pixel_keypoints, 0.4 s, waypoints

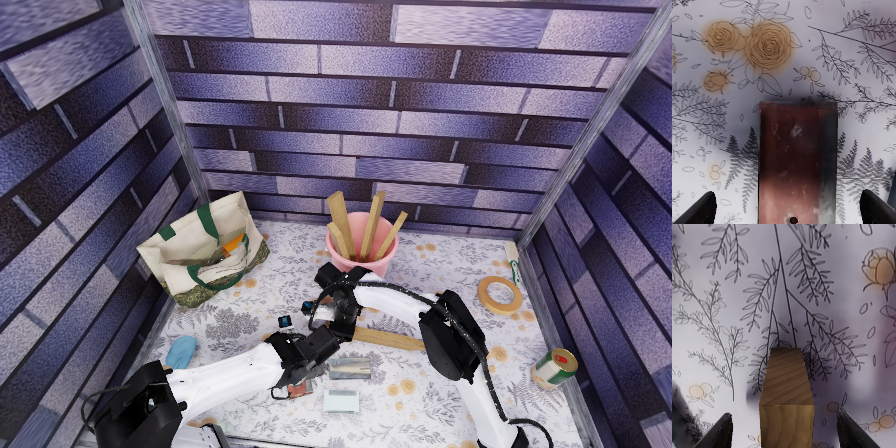R 12 299 908, -13 68 72, 20 -69 70, 61. L -108 358 807, -14 38 92, 96 -17 21, 88. Camera 885, 1 -70 -71

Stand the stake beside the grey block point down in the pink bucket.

R511626500501680497507636503 L458711490481700492435718492
